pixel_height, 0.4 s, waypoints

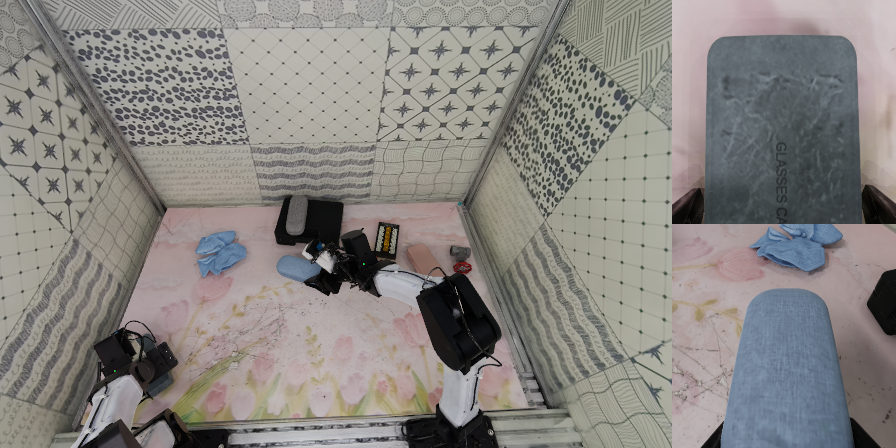R -59 788 463, -79 55 25, 33 4 94, 61. L -476 879 237, -31 87 37, 77 0 64, 90. Camera 898, 1 77 63, 100 -1 0

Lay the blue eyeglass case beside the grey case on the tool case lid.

R316244158506548502458 L150367019500500500501
